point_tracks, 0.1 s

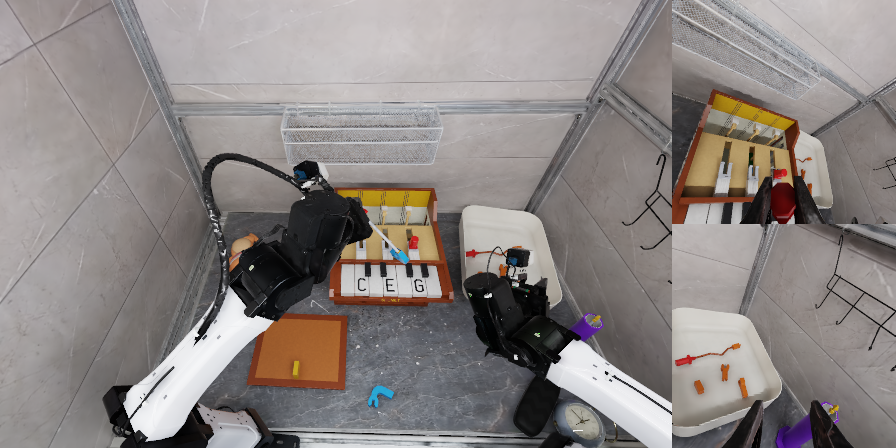R 412 120 678, 73 -41 55, 65 14 -75, 35. L 31 -33 590, 36 -48 80, 79 -31 -53, 17. Camera 877, -2 -68 -73
0: (508.6, 313.8, 0.612)
1: (519.4, 278.0, 0.699)
2: (548.7, 285.3, 0.658)
10: (327.8, 239.9, 0.493)
11: (361.2, 202.3, 0.580)
12: (344.8, 209.2, 0.599)

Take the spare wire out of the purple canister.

0: (519.3, 319.1, 0.614)
1: (531.3, 286.0, 0.701)
2: (561.0, 297.5, 0.660)
10: (329.0, 238.8, 0.489)
11: (363.8, 202.7, 0.575)
12: (354.2, 204.6, 0.586)
